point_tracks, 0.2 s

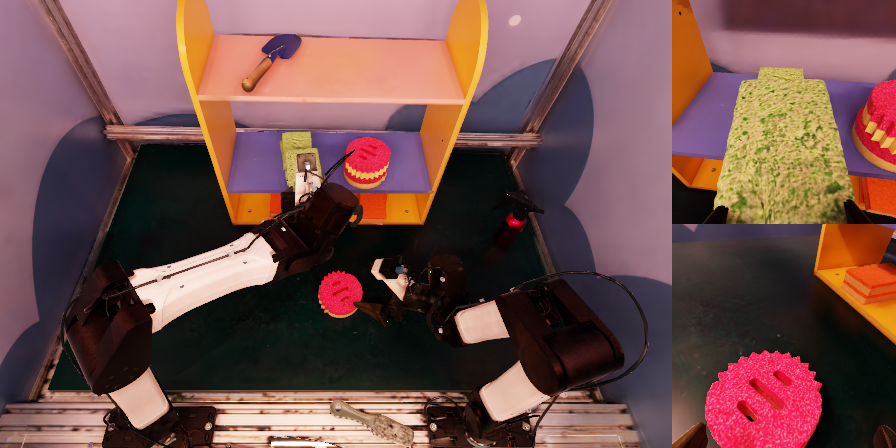R 69 135 856, -87 -13 47, 38 -79 48, 97. L -59 -68 780, -14 -58 81, 99 -10 10, 57. Camera 857, 3 -57 -82
0: (420.7, 297.3, 0.799)
1: (358.1, 309.4, 0.828)
2: (376.1, 263.0, 0.884)
10: (312.1, 224.6, 0.683)
11: (325.7, 188.3, 0.783)
12: (287.3, 191.8, 0.776)

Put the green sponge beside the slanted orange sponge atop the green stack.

0: (417.5, 305.1, 0.804)
1: (355.8, 319.9, 0.829)
2: (372.4, 273.9, 0.892)
10: (310.7, 224.5, 0.683)
11: (320.6, 188.1, 0.782)
12: (288.5, 191.1, 0.775)
